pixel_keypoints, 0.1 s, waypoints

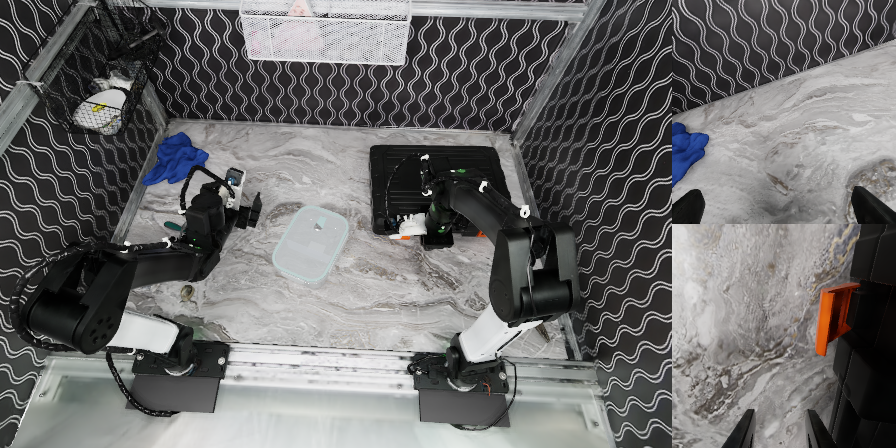R 225 43 895, 0 47 88, 2 -88 47, 32. L -238 -81 896, 13 -65 75, 94 32 12, 93. Camera 855, 1 -53 -85

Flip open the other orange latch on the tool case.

R632486490618535493615511489 L400494489442461486403425477
